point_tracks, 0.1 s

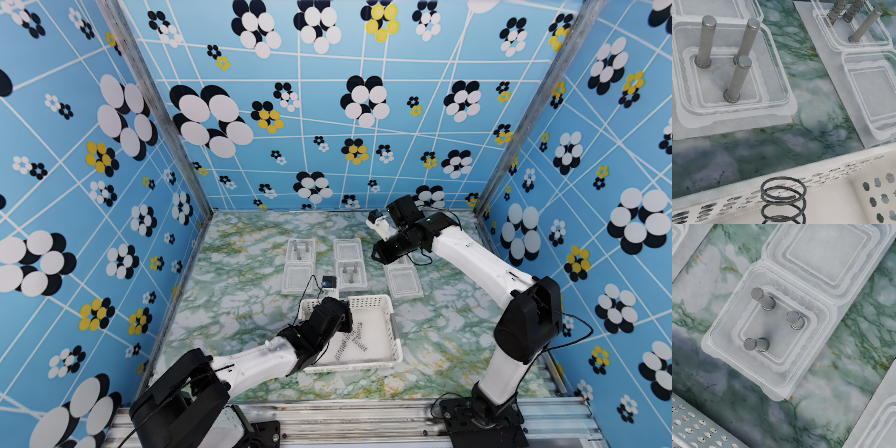R 129 90 834, -38 35 86, 79 -36 50, 35. L 25 232 805, 41 -19 89, 90 -5 -43, 15. Camera 878, 1 -66 -75
0: (403.0, 242.5, 0.731)
1: (372.7, 258.1, 0.820)
2: (385.8, 250.5, 0.848)
10: (326.1, 326.0, 0.698)
11: (350.4, 305.1, 0.797)
12: (339.2, 304.2, 0.812)

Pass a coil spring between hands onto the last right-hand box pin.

0: (399.0, 244.3, 0.723)
1: (368.9, 268.6, 0.793)
2: (379.3, 258.9, 0.830)
10: (331.4, 318.0, 0.711)
11: (353.3, 288.9, 0.800)
12: (347.0, 287.9, 0.809)
